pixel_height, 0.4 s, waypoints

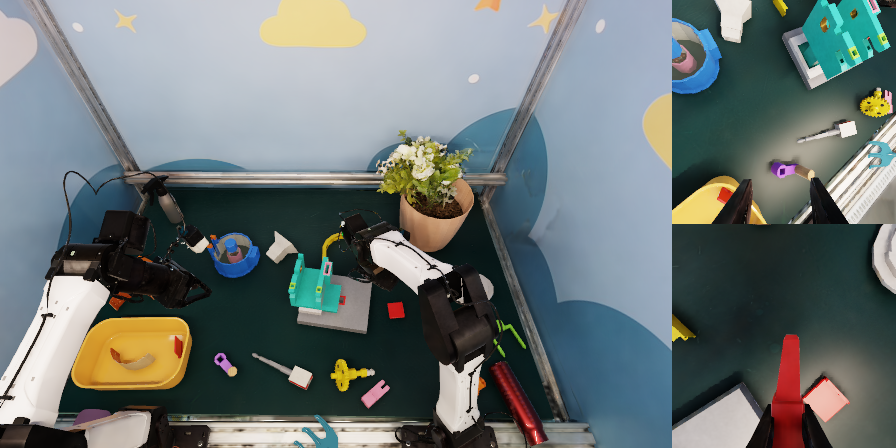R 136 816 482, 33 92 23, 76 -11 -64, 20. L -283 662 367, 49 82 29, 77 -25 -59, 42. Camera 898, 0 77 63, 100 0 0

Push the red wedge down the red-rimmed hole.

R379272138497455496480 L231294237495533470497
